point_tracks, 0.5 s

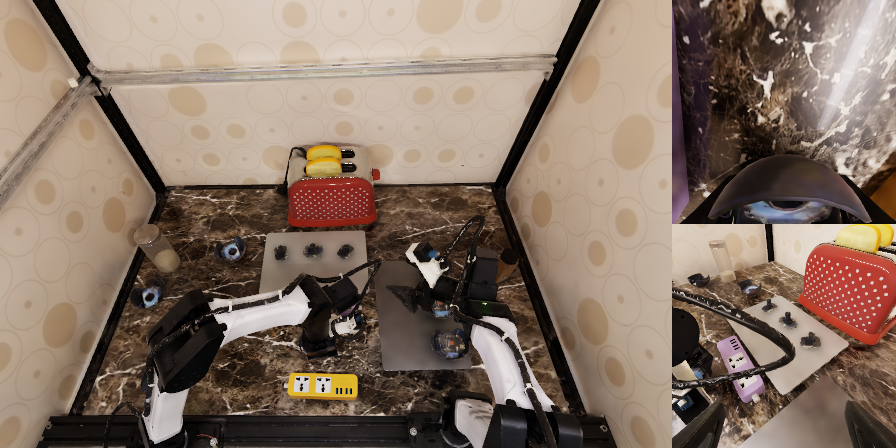R 150 115 818, -75 -21 63, 60 -63 50, 86. L -42 295 890, 2 61 79, 23 77 -60, 72. Camera 903, -3 -61 -79
0: (451.2, 291.5, 0.742)
1: (389.3, 291.1, 0.791)
2: (412.8, 258.7, 0.845)
10: (316.2, 323.8, 0.795)
11: (323.0, 361.0, 0.862)
12: (315.4, 325.4, 0.917)

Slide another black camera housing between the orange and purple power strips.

0: (451.4, 289.5, 0.737)
1: (388.9, 288.9, 0.786)
2: (412.5, 255.2, 0.837)
10: (316.7, 323.2, 0.795)
11: (323.3, 359.5, 0.864)
12: (316.1, 326.0, 0.916)
